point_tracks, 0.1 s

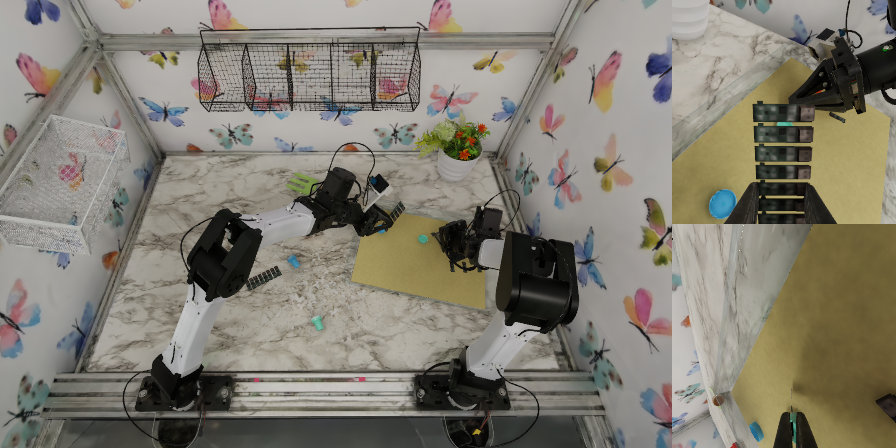R 290 32 999, -29 -16 94, 27 93 24, 4. L 129 -10 935, 87 15 47, 29 61 -74, 31. Camera 878, 0 -57 -82
0: (467.3, 244.8, 0.886)
1: (439.1, 231.5, 0.996)
2: (440.7, 239.3, 1.002)
10: (345.8, 212.7, 0.880)
11: (389.2, 226.3, 0.917)
12: (381.6, 214.5, 0.954)

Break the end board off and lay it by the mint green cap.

0: (470.0, 246.3, 0.877)
1: (440.6, 230.8, 0.985)
2: (443.1, 242.4, 0.994)
10: (345.6, 212.7, 0.879)
11: (388.2, 225.0, 0.920)
12: (382.2, 215.7, 0.949)
